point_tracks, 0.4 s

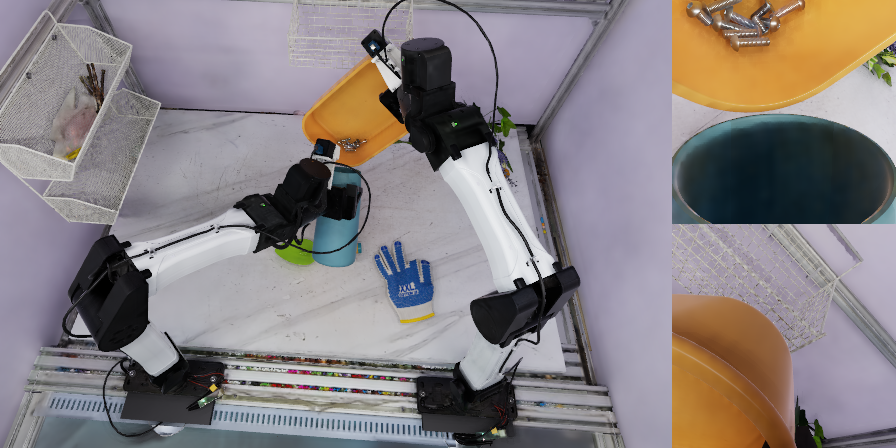R 129 -271 725, 1 -64 77, 71 -53 -46, 5. L 11 -75 856, 49 -33 81, 87 24 -43, 79. Camera 915, 1 -49 -87
0: (417.8, 100.0, 0.633)
1: (402.8, 77.4, 0.731)
2: (413.8, 67.7, 0.719)
10: (310.1, 204.7, 0.759)
11: (362.2, 193.1, 0.834)
12: (321.1, 183.6, 0.877)

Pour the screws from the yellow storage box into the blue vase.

0: (419.6, 96.2, 0.623)
1: (404.9, 70.1, 0.716)
2: (414.3, 62.2, 0.707)
10: (310.5, 204.9, 0.763)
11: (356.2, 192.9, 0.847)
12: (322.7, 186.1, 0.879)
